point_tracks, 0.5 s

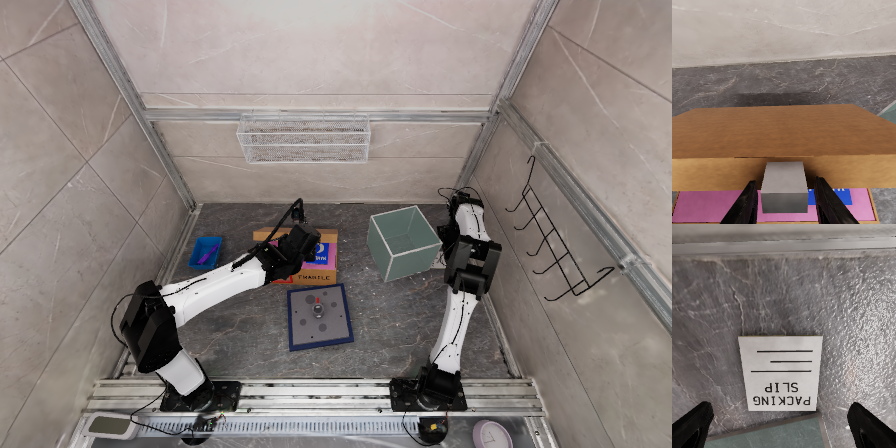R 409 101 1025, 8 64 77, -3 77 -64, 94. L -107 52 848, 1 -23 97, 100 4 0, 39. Camera 905, 1 -65 -76
0: (454.8, 231.2, 0.933)
1: (443.3, 238.9, 1.061)
2: (450.4, 264.7, 0.988)
10: (294.8, 254.2, 0.731)
11: (310.6, 241.3, 0.848)
12: (291.4, 240.6, 0.848)

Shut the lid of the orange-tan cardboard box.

0: (454.8, 231.2, 0.933)
1: (443.4, 238.8, 1.061)
2: (450.5, 264.8, 0.988)
10: (294.9, 251.8, 0.731)
11: (310.8, 238.8, 0.847)
12: (291.8, 238.0, 0.848)
